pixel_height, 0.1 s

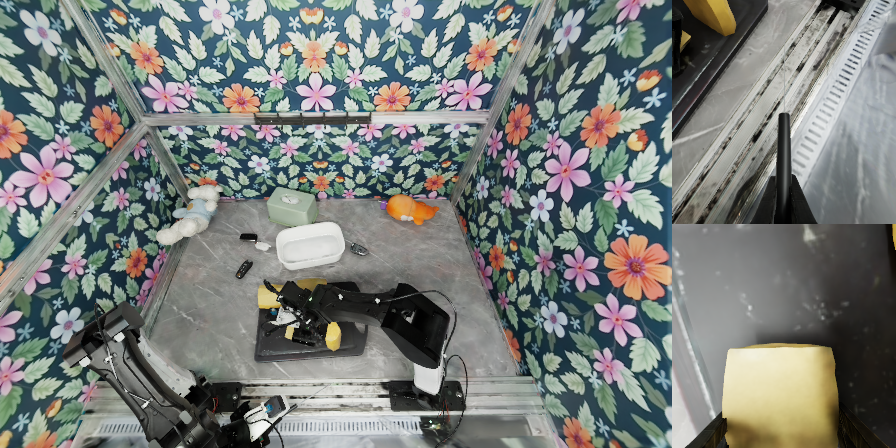R -104 853 279, -26 96 3, 14 1 99, 68. L -148 797 53, 58 74 33, 51 -1 -86, 9. Camera 889, 0 78 63, 100 1 0

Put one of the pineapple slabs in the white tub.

R302321097501518502497 L276419092500500500491
